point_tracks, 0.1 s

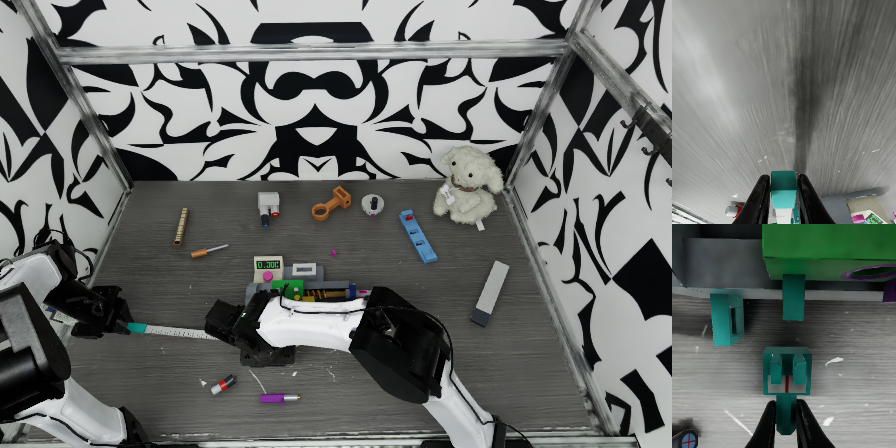R -131 274 848, 0 44 90, 100 -3 1, 13. L -449 216 853, 25 55 80, 10 -83 54, 17. Camera 861, 0 -64 -77
0: (264.8, 343.7, 0.741)
1: (266.2, 353.7, 0.848)
2: (281.9, 353.2, 0.849)
10: (82.8, 303.3, 0.757)
11: (128.7, 316.9, 0.863)
12: (122.1, 333.9, 0.843)

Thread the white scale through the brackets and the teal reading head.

0: (264.8, 343.6, 0.741)
1: (269.4, 353.6, 0.848)
2: (278.8, 353.2, 0.849)
10: (85.8, 302.2, 0.778)
11: (127.4, 321.4, 0.877)
12: (123.9, 331.3, 0.863)
